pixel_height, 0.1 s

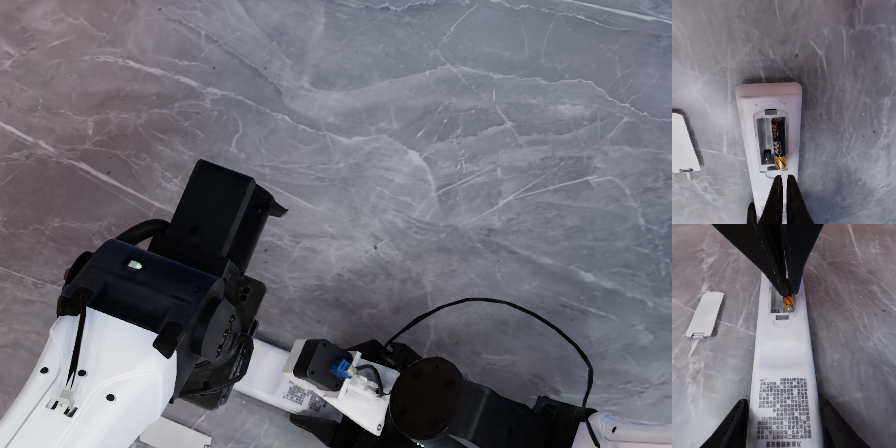R -17 752 97, -76 59 28, 37 4 93, 48. L -100 713 135, 3 99 11, 38 -11 92, 5. Camera 768, 0 95 32, 100 0 0

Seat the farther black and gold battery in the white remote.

R320393016500500500456 L220347039500500500499
